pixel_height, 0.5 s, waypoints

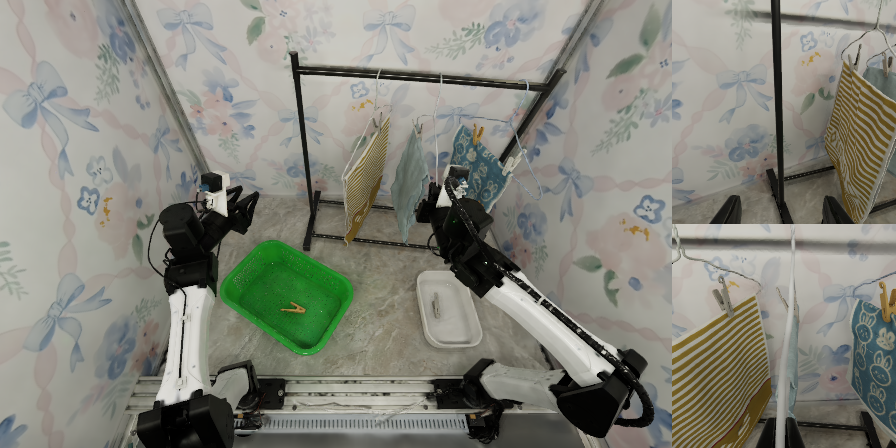R 245 470 497, 2 4 100, 100 3 -2, 3. L -211 479 480, 43 1 90, 90 -1 -43, 43. Camera 893, 1 78 63, 100 -1 0

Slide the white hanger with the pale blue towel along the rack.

R411183425503529500497 L247194413500500500501
